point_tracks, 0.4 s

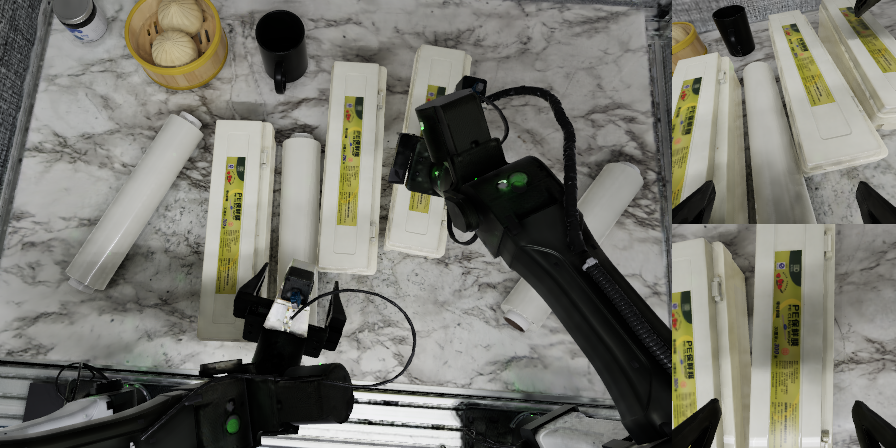R 141 -88 671, -2 -28 96, 98 19 8, 93. L -52 80 651, 16 -71 68, 96 26 4, 93. Camera 780, 0 -21 -98
0: (458.6, 177.8, 0.555)
1: (397.0, 153.9, 0.666)
2: (473.7, 169.8, 0.675)
10: (276.8, 361.6, 0.569)
11: (338.1, 292.7, 0.653)
12: (258.7, 271.6, 0.649)

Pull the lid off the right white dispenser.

0: (457.9, 177.1, 0.554)
1: (398.1, 153.7, 0.666)
2: (475.2, 170.6, 0.672)
10: (346.9, 429.4, 0.545)
11: (406.3, 354.3, 0.629)
12: (325.5, 327.8, 0.630)
